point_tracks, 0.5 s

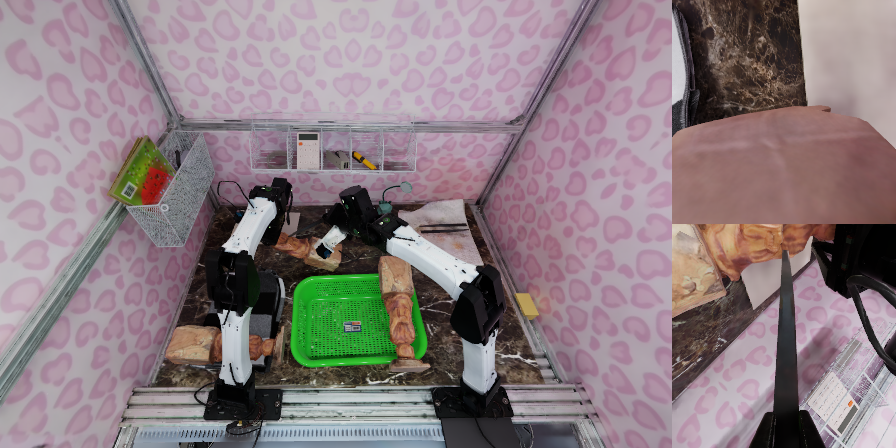R -25 -16 844, -56 -12 82, -65 -55 -52, 15. L -226 41 946, -30 44 85, 16 -85 50, 53. Camera 889, -1 -65 -76
0: (351.8, 223.6, 0.746)
1: (331.6, 222.0, 0.854)
2: (323.9, 215.5, 0.835)
10: (272.8, 220.1, 0.844)
11: (272.0, 226.9, 0.964)
12: (265.9, 245.7, 0.928)

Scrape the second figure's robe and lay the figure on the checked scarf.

0: (369.4, 227.1, 0.731)
1: (347.2, 225.1, 0.839)
2: (342.7, 221.2, 0.830)
10: (273.4, 220.3, 0.843)
11: (271.0, 231.9, 0.953)
12: (268.2, 240.5, 0.937)
